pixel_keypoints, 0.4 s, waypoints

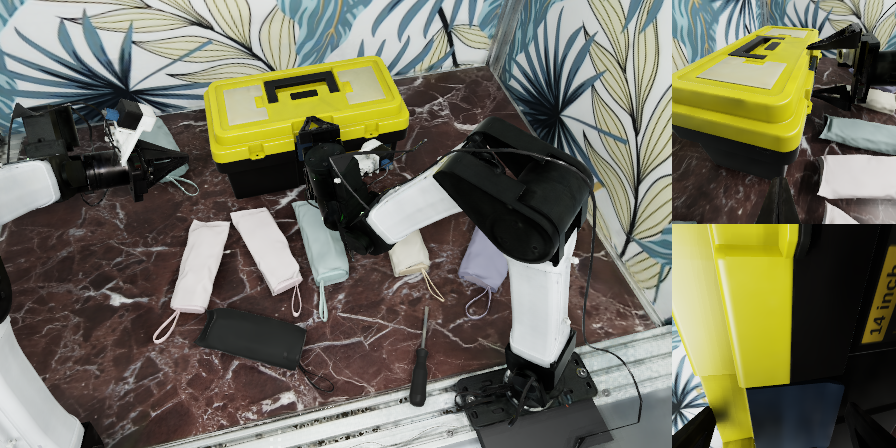R -37 -141 797, -24 -68 69, 7 70 72, 90. L -257 -108 753, 83 -22 51, 49 71 -50, 0. Camera 722, 0 -56 -83

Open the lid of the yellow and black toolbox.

R495444501477344505482414496 L269422501349411499345397502
